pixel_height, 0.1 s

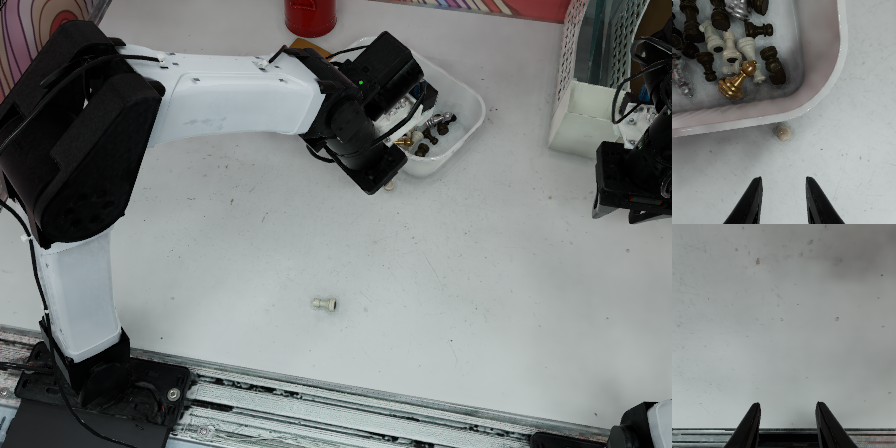R 336 587 346, 1 100 1, 99 -1 -17, 39. L 60 647 446, 30 92 25, 63 0 -78, 33. Camera 717, 0 87 49, 100 -1 0

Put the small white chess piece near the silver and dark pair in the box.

R618219128498502500501 L380169071503500498501
